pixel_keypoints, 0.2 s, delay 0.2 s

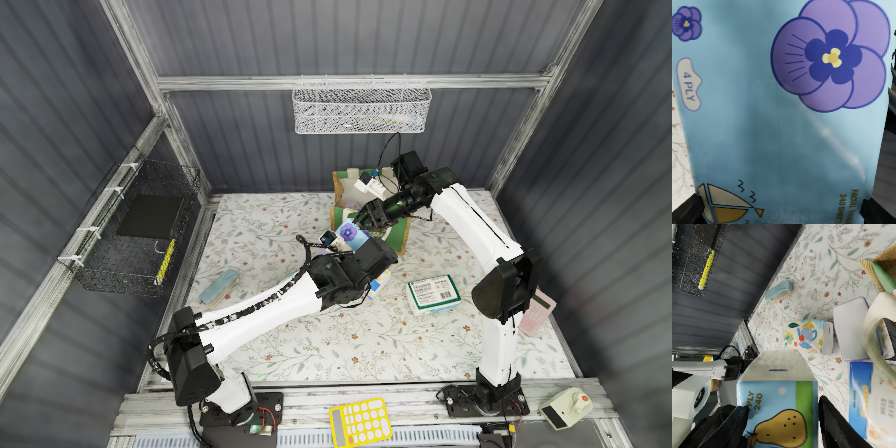R 59 5 778, -81 43 39, 44 0 90, 47. L 75 96 743, 26 -10 96, 65 -71 -25, 86. Camera 881, -1 -63 -77

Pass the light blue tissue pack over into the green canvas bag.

R562474499519506521522506471 L521577500546535498515580502
